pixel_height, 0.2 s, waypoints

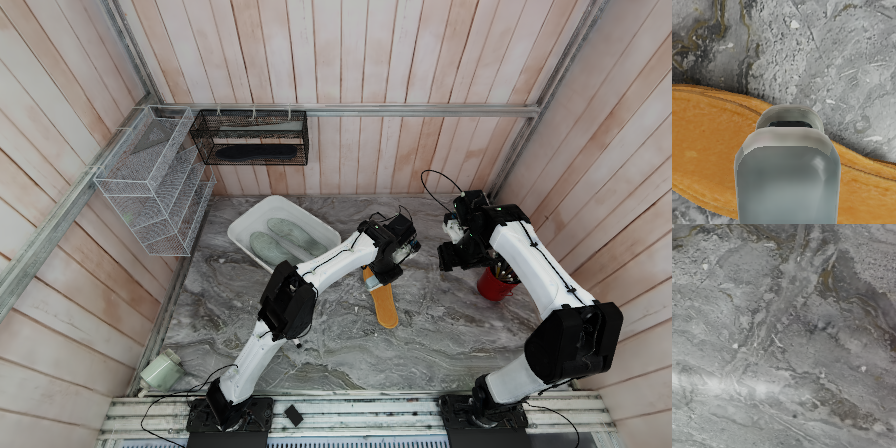R 312 704 436, -2 98 17, 99 -1 15, 67. L 141 790 459, 21 96 17, 49 5 -87, 28. Camera 892, 0 77 64, 100 0 0

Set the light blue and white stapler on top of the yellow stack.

R454265188500500500500 L384280069501500501472
